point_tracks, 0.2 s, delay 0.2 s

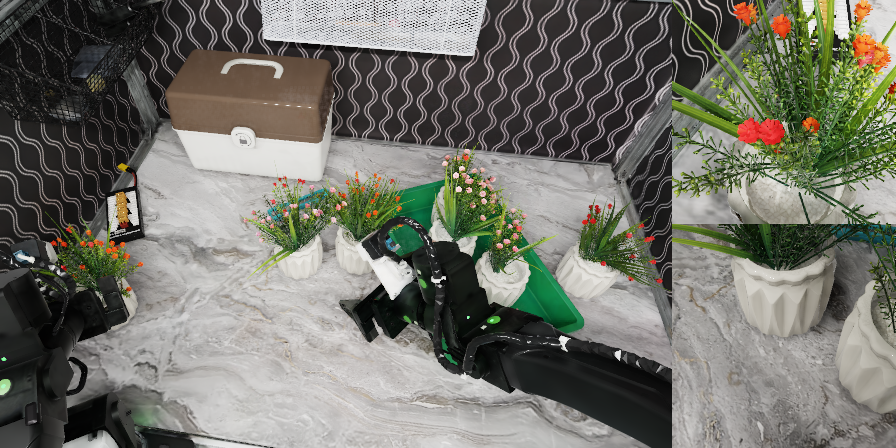R 53 98 685, -58 -13 81, 72 -55 43, 99. L -389 111 644, -31 -24 92, 92 -30 23, 99. Camera 720, 0 -62 -79
0: (425.1, 307.3, 0.588)
1: (342.3, 309.6, 0.660)
2: (393.9, 263.8, 0.710)
10: (52.1, 336.3, 0.533)
11: (117.5, 284.6, 0.658)
12: (32.4, 312.0, 0.630)

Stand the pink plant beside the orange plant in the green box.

0: (418.2, 300.9, 0.583)
1: (333.0, 303.9, 0.649)
2: (383.6, 254.9, 0.701)
10: (52.0, 336.1, 0.533)
11: (117.6, 284.4, 0.658)
12: (32.1, 311.9, 0.630)
